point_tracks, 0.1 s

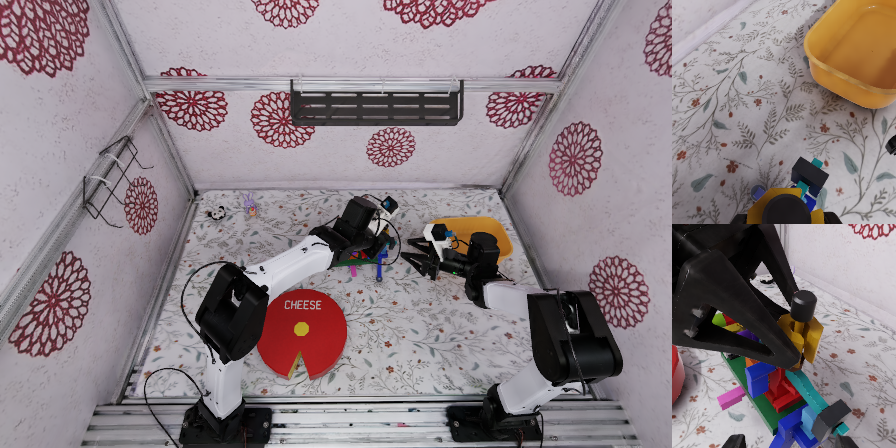R 194 67 876, -86 -26 44, 48 -68 56, 42. L 120 27 890, 56 -6 82, 65 64 -40, 31. Camera 885, 0 -64 -77
0: (455.6, 263.3, 0.824)
1: (405.0, 257.8, 0.859)
2: (413.4, 240.9, 0.893)
10: (358.1, 238.2, 0.791)
11: (387.6, 240.3, 0.880)
12: (374.1, 227.9, 0.900)

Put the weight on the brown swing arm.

0: (455.6, 263.3, 0.824)
1: (404.9, 257.8, 0.859)
2: (413.4, 240.9, 0.893)
10: (357.0, 239.6, 0.796)
11: (384.4, 240.9, 0.888)
12: (374.3, 231.2, 0.903)
